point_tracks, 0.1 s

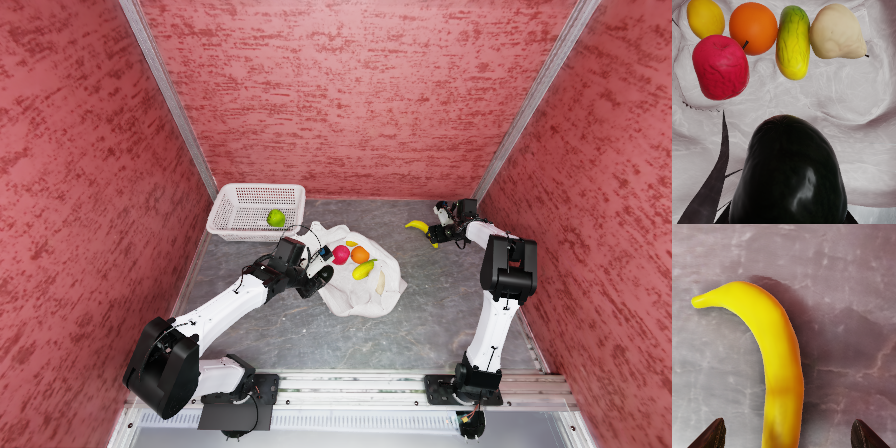R 395 36 1059, -17 10 98, 96 -20 19, 68. L -54 166 827, 51 19 84, 57 66 -50, 44. Camera 883, 1 -64 -77
0: (455.2, 231.1, 0.941)
1: (426.6, 235.6, 1.051)
2: (446.6, 230.9, 1.067)
10: (293.2, 277.2, 0.727)
11: (324.1, 286.3, 0.811)
12: (313.0, 270.5, 0.843)

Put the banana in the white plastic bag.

0: (450.9, 232.7, 0.965)
1: (423.4, 234.7, 1.075)
2: (443.1, 230.5, 1.090)
10: (307.1, 276.3, 0.757)
11: (330.3, 275.4, 0.858)
12: (326.3, 270.9, 0.866)
